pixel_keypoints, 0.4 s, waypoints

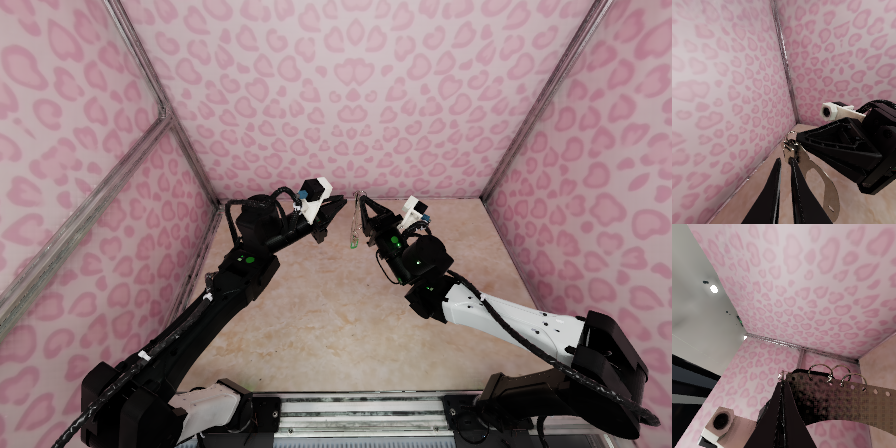R 64 -51 580, -46 -82 32, -4 38 92, 2. L 9 -50 571, 81 -47 33, 57 74 -34, 11. Camera 800, -1 -64 -77

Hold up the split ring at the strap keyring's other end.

R559532485530461487531465478 L457502486509473492501458492
